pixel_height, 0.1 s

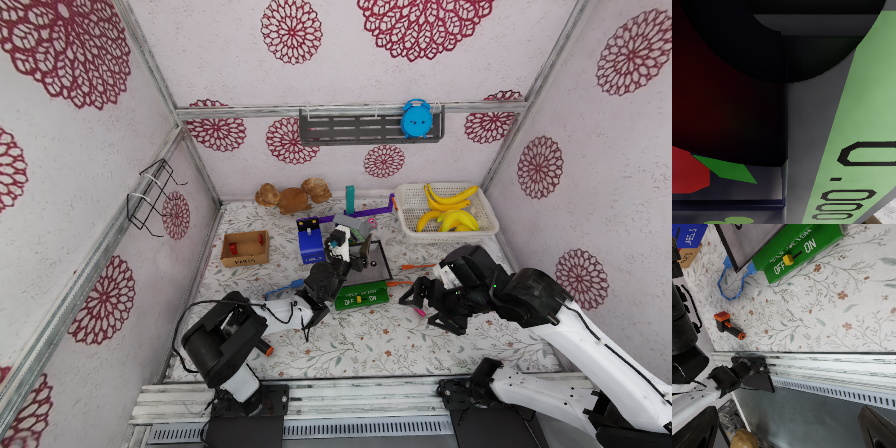R 181 619 257, -55 82 16, 77 58 -27, 90. L 47 615 475, 45 -16 88, 87 -12 -47, 72. Camera 881, -1 77 64, 100 2 0

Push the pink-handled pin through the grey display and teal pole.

R423308206532477484501 L358227281483495461458
